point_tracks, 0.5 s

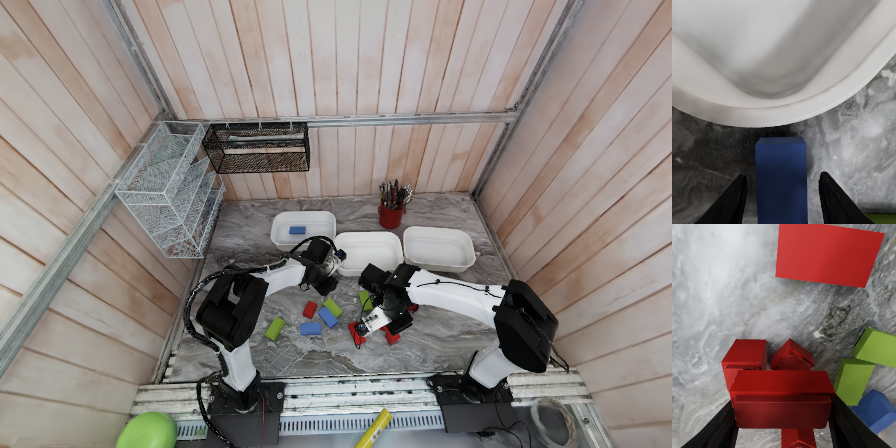R 157 287 828, 3 63 78, -46 -68 57, 62. L -27 201 960, 32 37 87, 67 56 -48, 52. Camera 897, -2 -63 -78
0: (394.6, 304.6, 0.735)
1: (397.2, 333.5, 0.805)
2: (381.3, 309.1, 0.851)
10: (314.6, 275.5, 0.855)
11: (335.2, 289.8, 0.942)
12: (321.4, 275.8, 0.977)

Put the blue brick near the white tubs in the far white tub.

0: (394.1, 305.2, 0.740)
1: (393.1, 327.9, 0.820)
2: (385.1, 315.6, 0.844)
10: (314.5, 276.3, 0.857)
11: (329.9, 285.0, 0.957)
12: (326.0, 281.2, 0.967)
